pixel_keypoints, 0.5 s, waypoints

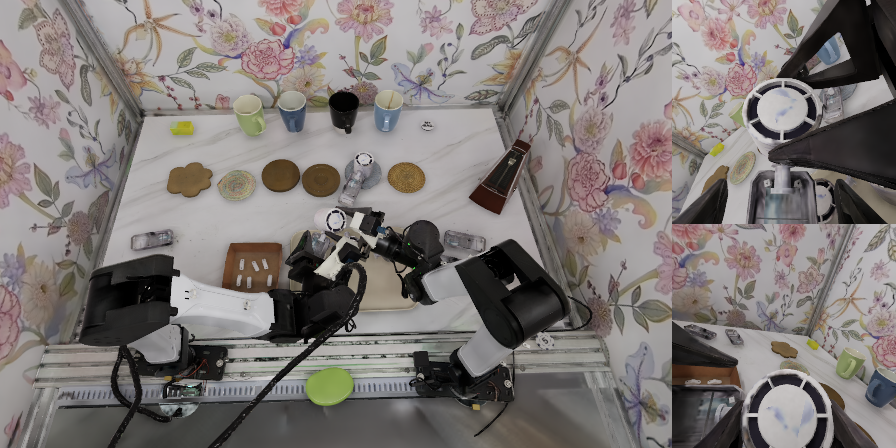R 1 -3 805, -92 -37 14, 39 -90 17, 55. L -33 41 806, 5 -79 61, 78 41 47, 69. Camera 878, 0 -50 -87

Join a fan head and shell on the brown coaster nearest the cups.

R554525506497505513503483505 L471632455493566472455540467
